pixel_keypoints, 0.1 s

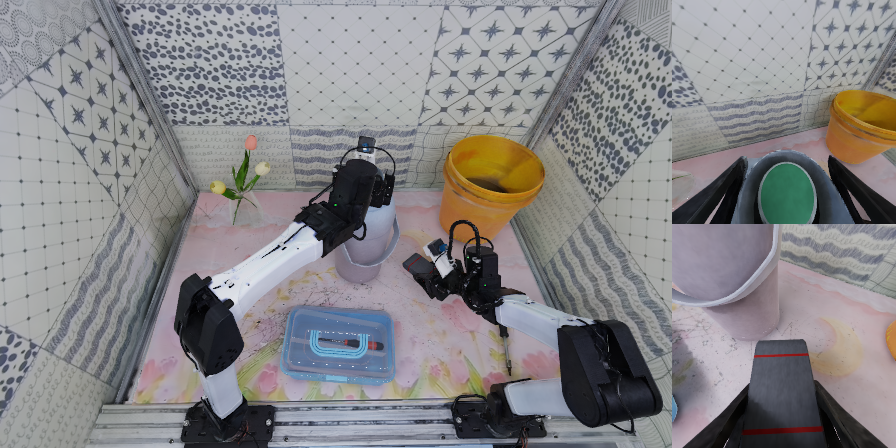R 243 130 914, -52 -13 84, 77 -49 40, 53. L 74 -119 767, 26 -57 78, 96 21 -17, 80. Camera 885, 0 -63 -77

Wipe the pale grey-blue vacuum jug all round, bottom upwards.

R625589500580580503596562497 L513458499555433478522413492
